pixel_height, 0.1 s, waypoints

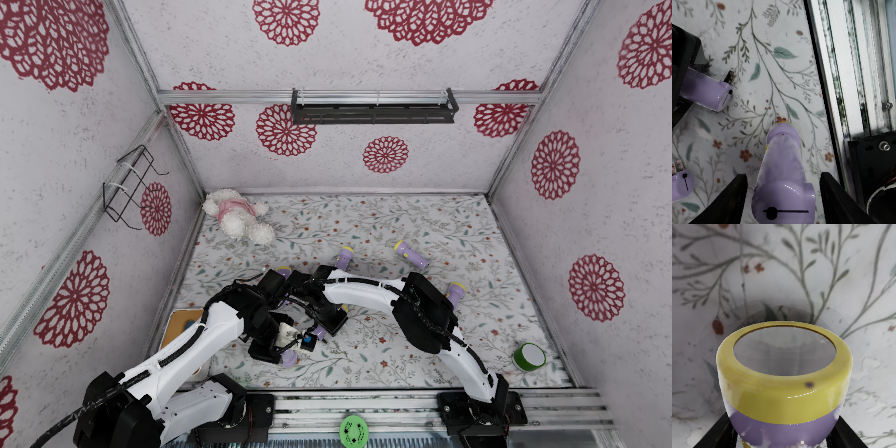R -24 874 352, 5 100 3, 76 -2 -65, 59. L -134 782 252, 25 97 -6, -25 0 -97, 59. Camera 888, 0 77 64, 100 0 0

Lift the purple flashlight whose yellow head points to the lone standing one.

R328323016500500501457 L281345122499500500501
